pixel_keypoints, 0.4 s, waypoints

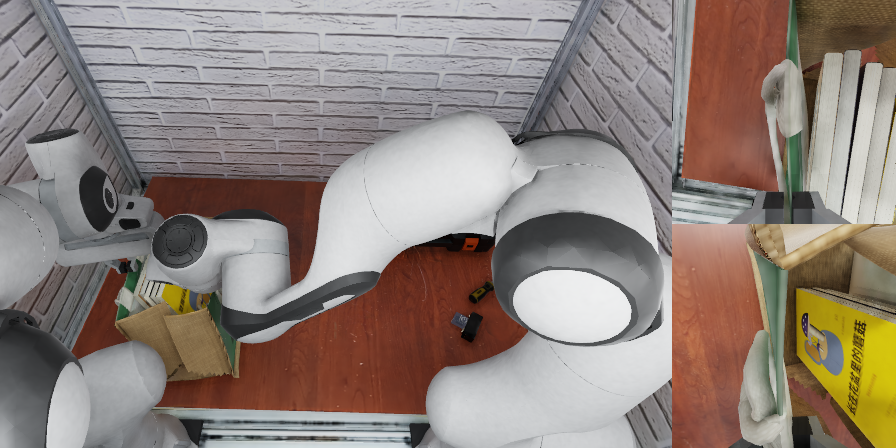R -232 105 733, -14 30 94, -99 -10 -11, 4. L -413 84 743, 3 77 64, 98 -15 12, 4. Camera 891, 3 -63 -78

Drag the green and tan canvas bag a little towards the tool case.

R382569512398581512390581513 L282495518311562517301564518
